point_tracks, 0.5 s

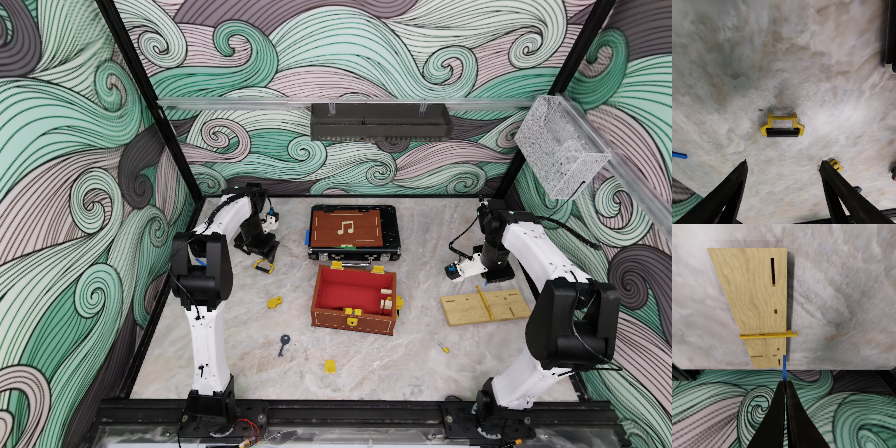R 409 141 856, 26 57 78, -10 -79 61, 3. L -229 96 969, 0 66 75, 93 28 -25, 74. Camera 871, 0 -65 -76
0: (494.8, 254.3, 0.762)
1: (490.7, 280.5, 0.849)
2: (487.3, 272.9, 0.863)
10: (252.3, 230.2, 0.879)
11: (273.9, 260.5, 0.957)
12: (247.0, 251.0, 0.981)

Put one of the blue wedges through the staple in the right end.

0: (474.3, 251.8, 0.741)
1: (470.4, 279.6, 0.827)
2: (468.2, 272.8, 0.839)
10: (252.3, 230.1, 0.879)
11: (274.0, 260.5, 0.957)
12: (247.0, 250.9, 0.981)
